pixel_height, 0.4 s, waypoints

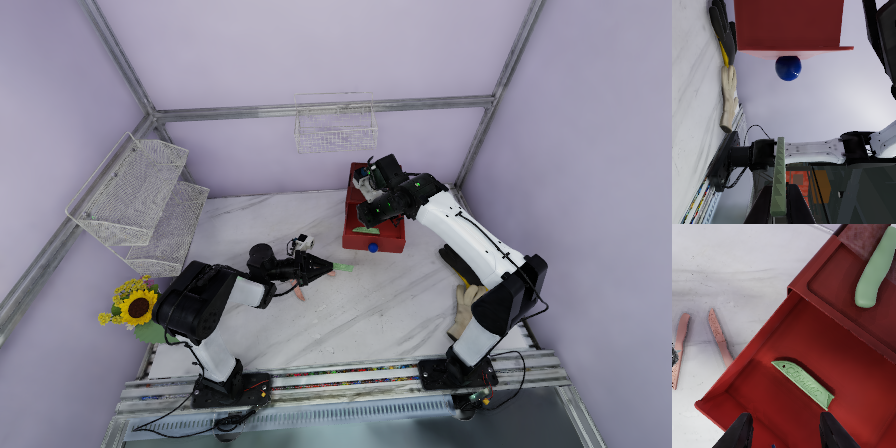R 78 576 500, -31 82 48, 85 0 53, 39. L -35 669 386, 100 -1 5, -1 -100 2, 6. Camera 847, -1 78 63, 100 2 0

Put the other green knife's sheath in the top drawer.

R361249247497438497501 L328267178500500500494
